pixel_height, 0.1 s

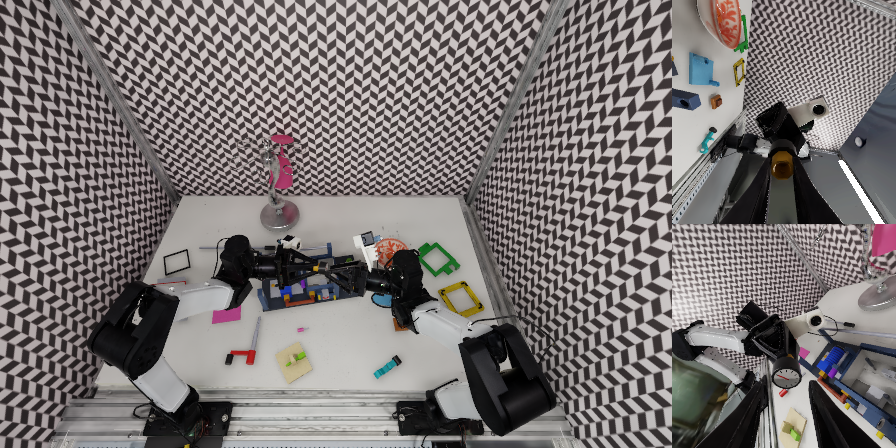R -13 665 390, -97 6 25, 22 71 67, 49. L -62 666 406, 100 0 0, 0 -96 26, 21. Camera 880, -1 77 63, 100 1 0

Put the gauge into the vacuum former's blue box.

R331271215501501500499 L314267213500500500488
